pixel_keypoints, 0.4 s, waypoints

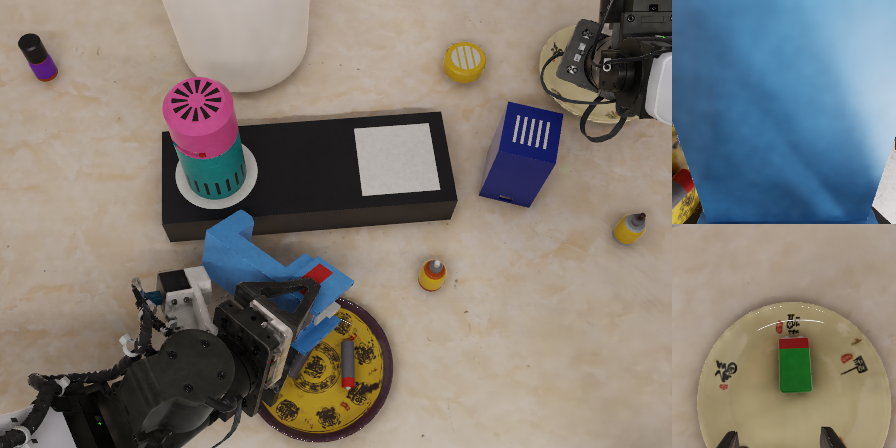R 310 -190 830, 21 -26 94, 92 37 -11, 43. L -36 87 688, 61 -40 68, 22 -74 -64, 64. Camera 745, 2 -42 -91

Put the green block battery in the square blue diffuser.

R788272522746257521798283520 L372738500468613519459657482
